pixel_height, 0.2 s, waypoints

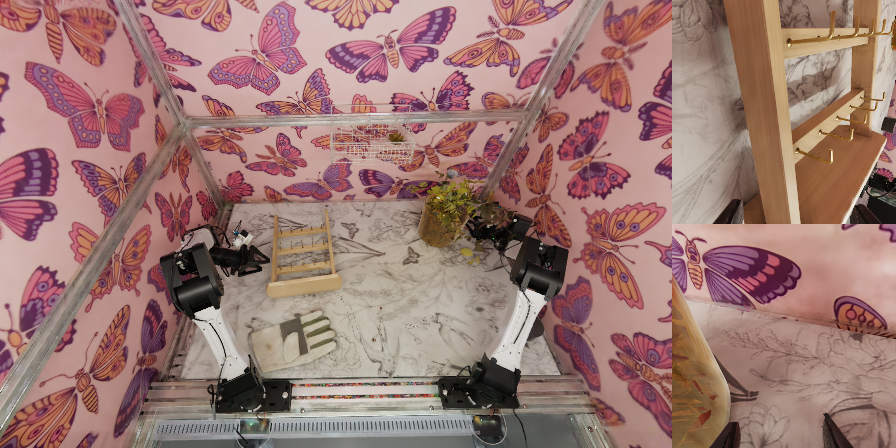R 519 854 711, -43 30 85, 90 10 42, 47. L -270 814 497, 78 61 15, 61 -79 5, 60. Camera 904, -2 77 64, 100 2 0

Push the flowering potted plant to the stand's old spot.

R472217068506496500499 L259264099501499505501
